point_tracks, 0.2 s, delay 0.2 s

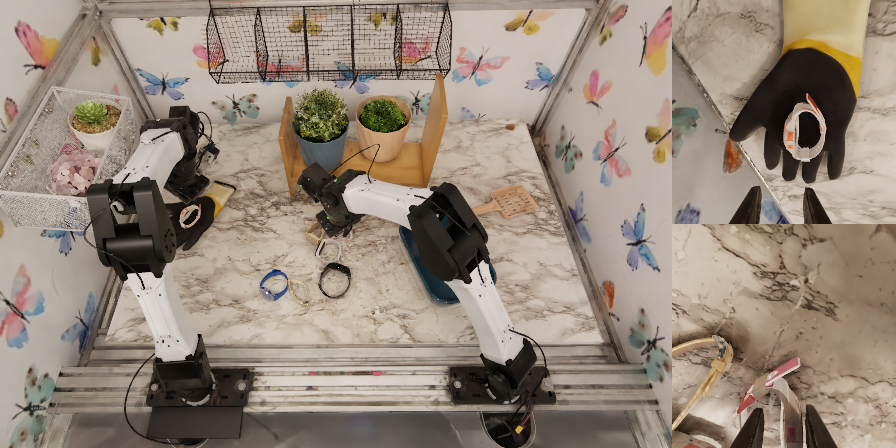R 17 -5 1017, 8 19 98, 84 -55 4, 24. L -364 -68 962, -32 41 85, 83 56 4, 25. Camera 883, -2 -55 -83
0: (339.5, 211.3, 0.899)
1: (335.5, 226.8, 1.016)
2: (350.0, 217.3, 1.018)
10: (182.5, 168.8, 0.859)
11: (190.8, 200.9, 0.963)
12: (174.9, 190.3, 0.961)

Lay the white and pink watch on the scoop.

0: (342.1, 213.8, 0.908)
1: (341.3, 228.6, 1.024)
2: (350.8, 222.2, 1.025)
10: (183.0, 169.4, 0.862)
11: (191.2, 201.7, 0.965)
12: (175.2, 191.0, 0.964)
